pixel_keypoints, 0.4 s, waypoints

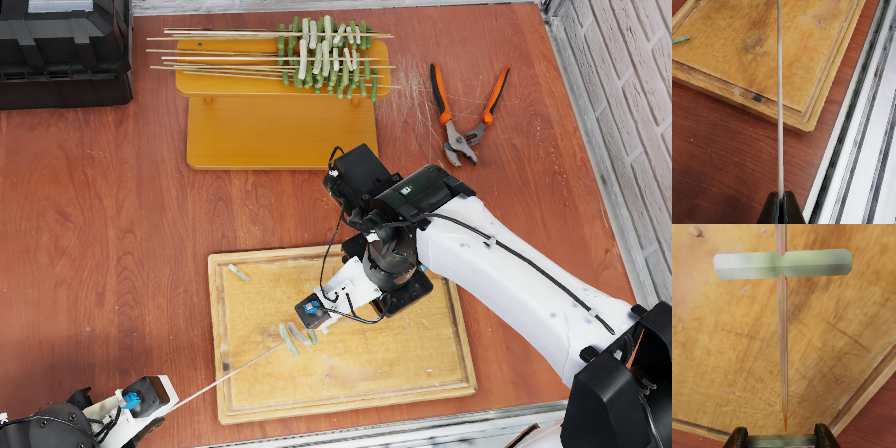R 51 84 813, -9 41 91, -54 -79 30, 34. L -209 223 721, 52 -4 85, 53 79 -29, 1. Camera 872, 10 -40 -91

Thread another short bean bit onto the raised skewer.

R555545498551620499529572497 L222847500320802501314784499
